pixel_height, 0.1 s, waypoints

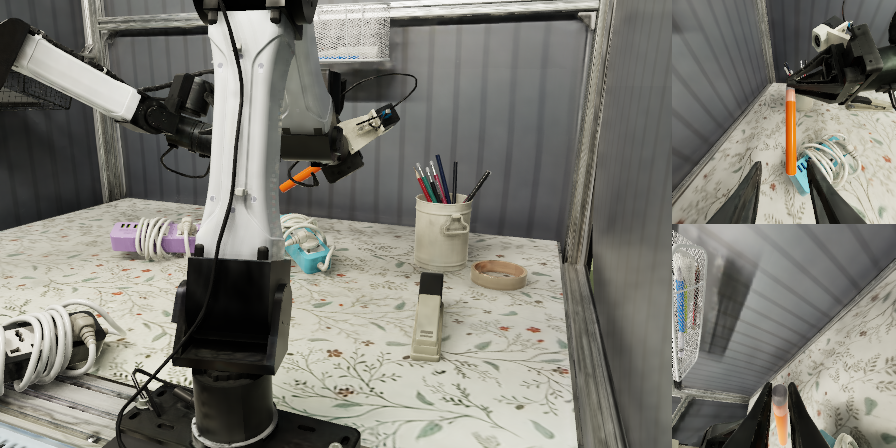R 11 109 891, 21 18 96, 48 84 -26, 14. L -120 130 925, 95 29 -7, -8 4 -100, 44. Camera 298, 0 26 96, 100 0 0

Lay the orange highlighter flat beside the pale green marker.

R336147194502500501495 L272162162499499501501
